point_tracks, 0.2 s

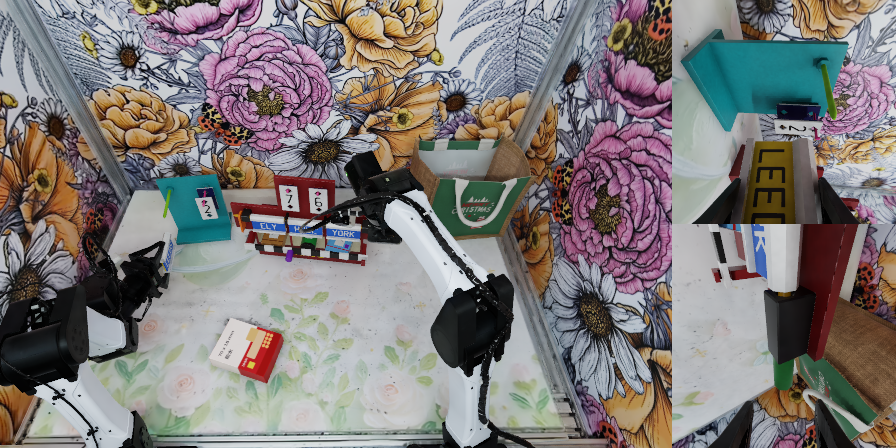R 123 5 873, 26 20 94, 10 -98 18, 42. L -412 71 933, 29 -68 67, 1 -70 -71, 54. Camera 885, 1 -65 -76
0: (383.2, 214.2, 0.760)
1: (389.9, 240.0, 0.868)
2: (392.1, 212.7, 0.879)
10: (131.0, 294.0, 0.853)
11: (158.6, 243.5, 0.907)
12: (168.0, 263.5, 0.960)

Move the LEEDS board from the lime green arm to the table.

0: (383.1, 214.2, 0.760)
1: (389.9, 239.9, 0.868)
2: (392.1, 212.8, 0.879)
10: (132.3, 296.0, 0.840)
11: (164.3, 248.0, 0.902)
12: (163.6, 263.1, 0.947)
